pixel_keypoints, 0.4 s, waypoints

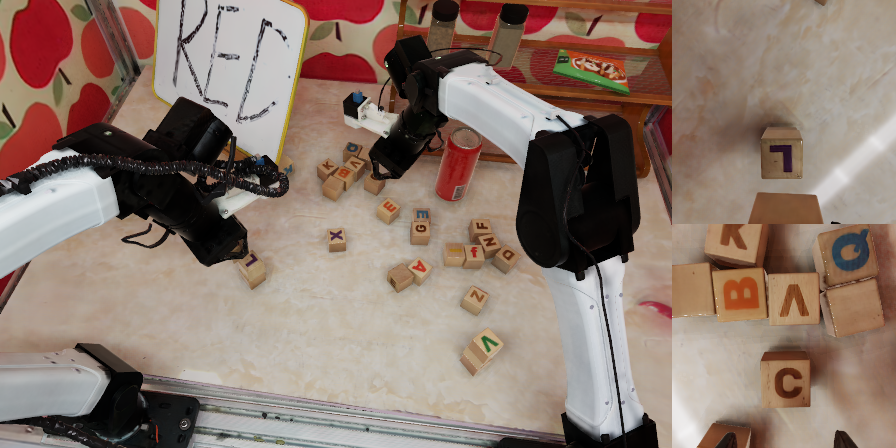R 88 -102 825, -26 37 89, 58 -68 45, 45. L -146 27 666, 26 36 89, 63 64 -44, 29. Camera 695, 0 -57 -82

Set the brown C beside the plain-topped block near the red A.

R575362520536437514557399518 L352481501405544504390518497
